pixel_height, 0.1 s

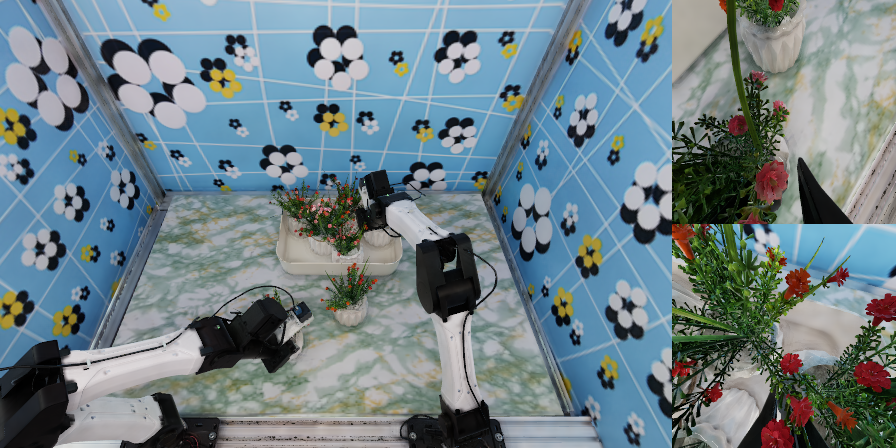R 91 793 667, -15 84 52, 96 0 28, 12. L -112 800 300, 44 84 31, 59 0 -81, 33. Camera 882, -1 77 64, 100 1 0

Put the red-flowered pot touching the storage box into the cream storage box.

R368223084500500501488 L291344082500500500501
